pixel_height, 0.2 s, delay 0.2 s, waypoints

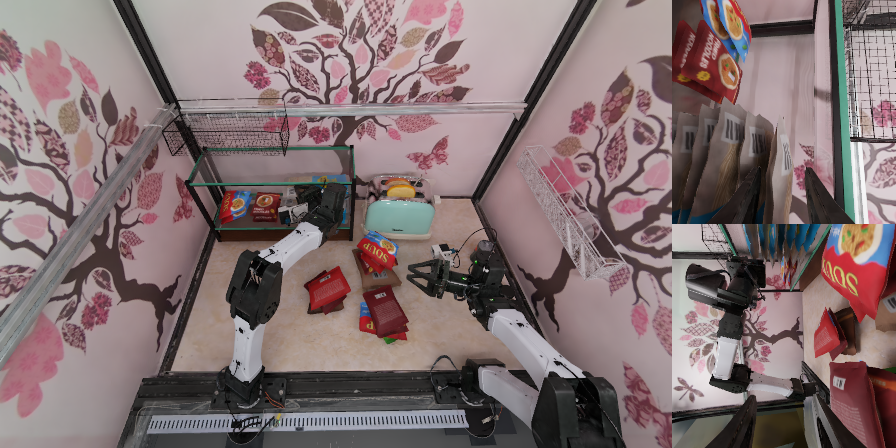R 206 668 375, -94 12 33, 11 99 -4, 47. L -128 618 645, -63 15 76, -6 -99 14, 36. Camera 883, -1 77 64, 100 1 0

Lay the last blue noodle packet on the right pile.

R413265180498527492501 L305206256500510496501
